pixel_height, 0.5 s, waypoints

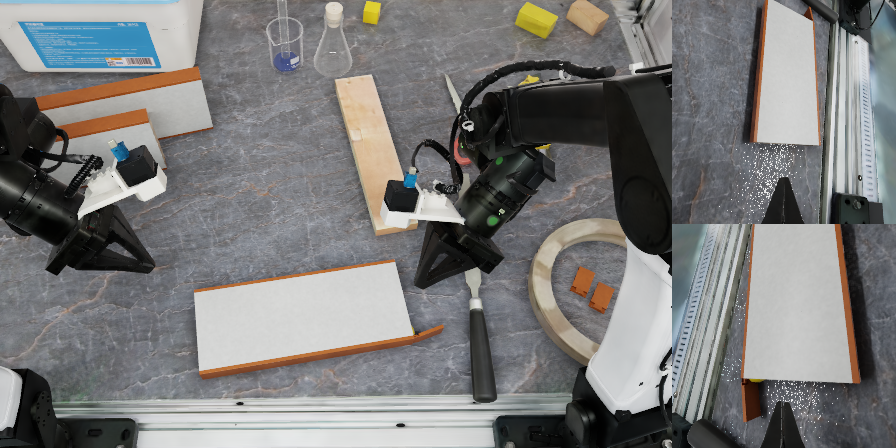R 122 679 316, -56 66 -49, -15 51 85, 0. L -208 615 302, 71 67 -20, 17 -45 -88, 0. Camera 727, 2 87 50, 100 -2 0

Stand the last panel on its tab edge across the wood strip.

R424278048500500501500 L169317050493503501500
